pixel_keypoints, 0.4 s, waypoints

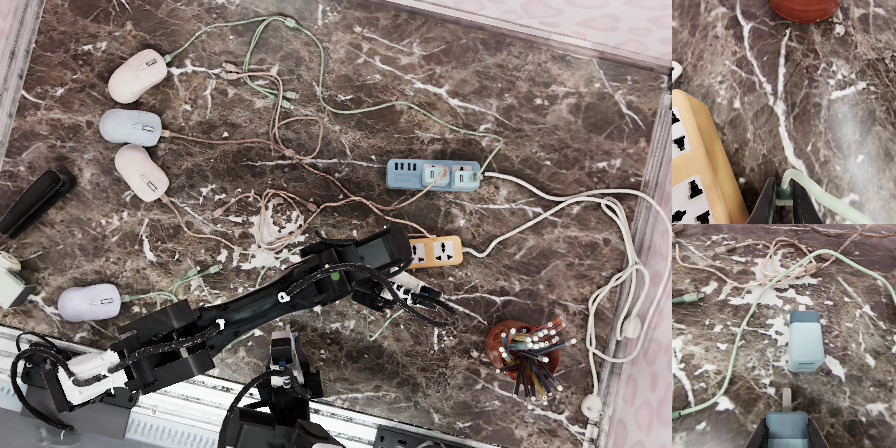R -79 204 1126, -7 -70 71, 99 -11 -1, 26. L 118 110 1138, 59 28 75, -37 93 -5, 14. Camera 1169, 1 -4 -100

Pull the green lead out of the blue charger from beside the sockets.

R452773504444679503456676503 L531573498568605498573590497
